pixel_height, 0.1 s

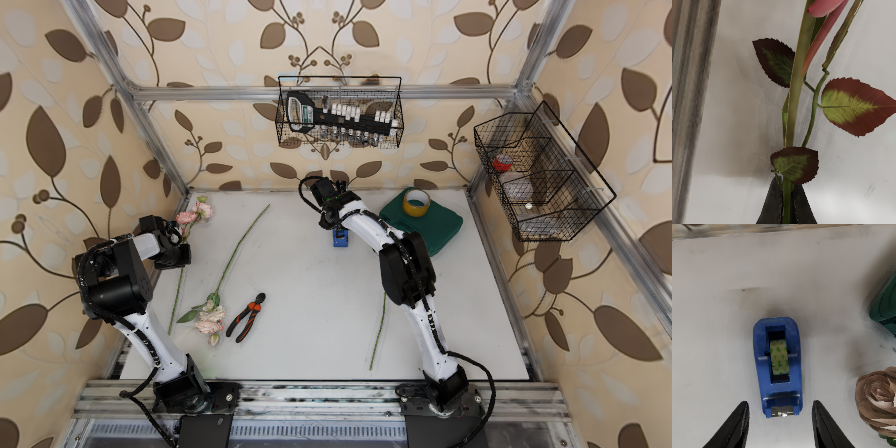R 1 788 638, 8 83 55, 99 -2 -11, 42. L -521 873 544, -8 92 37, 98 1 19, 3. Camera 899, -1 78 62, 100 2 0

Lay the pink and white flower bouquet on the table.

R340221110500500500501 L183261026501500500497
